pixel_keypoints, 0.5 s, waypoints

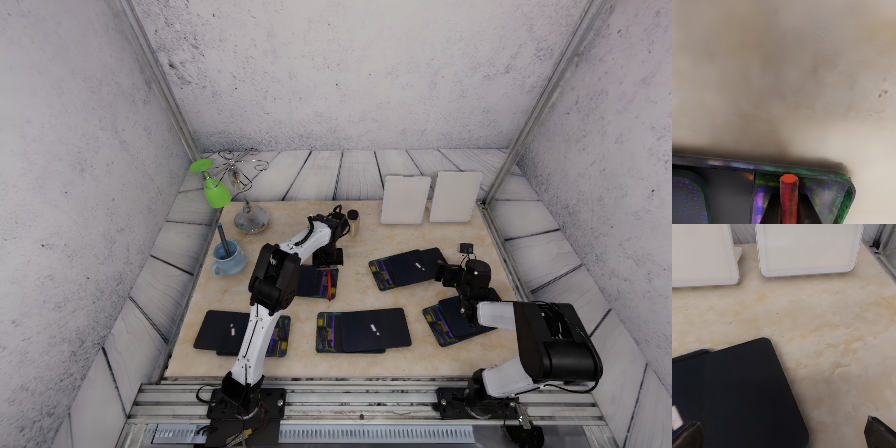R 392 136 943, 9 -37 92, 100 6 -8, 91. L -25 165 1007, 2 65 76, 100 -4 2, 7. Camera 891, -1 -65 -76

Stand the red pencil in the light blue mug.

R628591500600559500633562500 L485517399489543422483543422
